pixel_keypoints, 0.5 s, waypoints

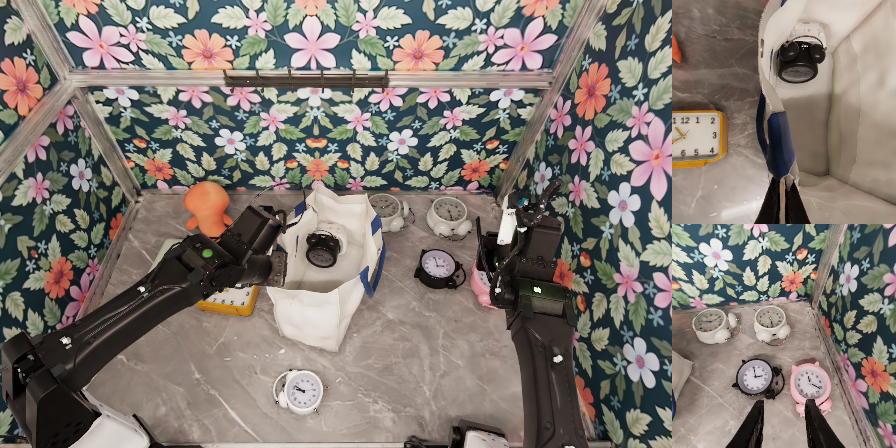R 317 32 764, 17 -30 94, 98 10 -14, 29. L -124 89 799, 22 12 97, 97 6 -23, 3. Camera 900, 0 -64 -77

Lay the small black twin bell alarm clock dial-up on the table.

R627505486585503487607476499 L413566502441567503433566501
